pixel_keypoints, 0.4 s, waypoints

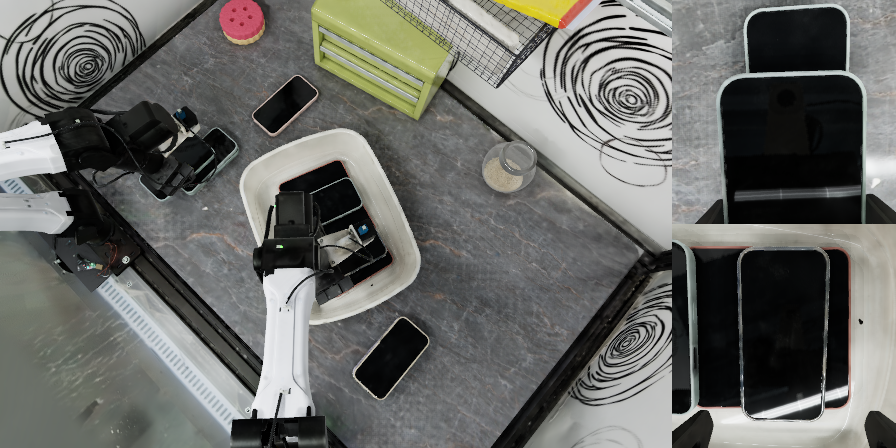R -12 69 822, 30 9 95, 46 86 -22, 93. L -324 -116 885, 18 1 98, 74 65 -14, 74. Camera 902, 0 -24 -97

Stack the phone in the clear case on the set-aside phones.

R471554500479514501509597499 L304399495357431495329393495
